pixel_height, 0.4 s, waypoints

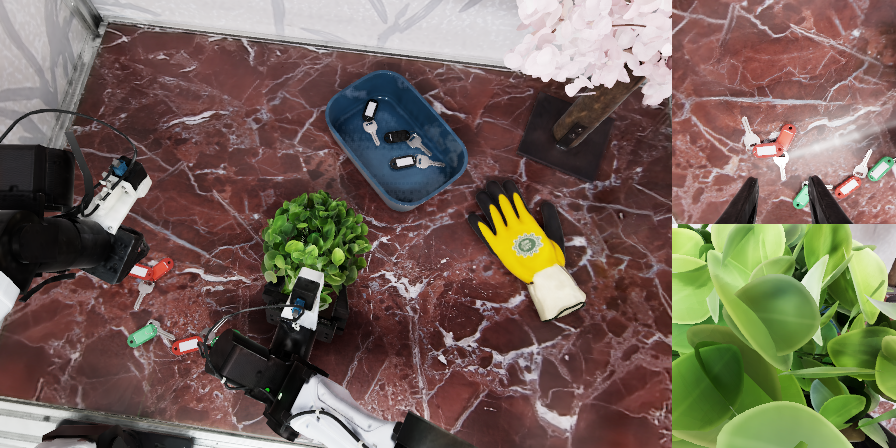R -23 711 143, 30 23 93, 95 1 -31, 74. L -288 637 169, 12 96 25, 91 0 -42, 34. Camera 766, 1 95 30, 100 -1 0

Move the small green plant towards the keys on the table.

R316279041498499496514 L129245129500499499501
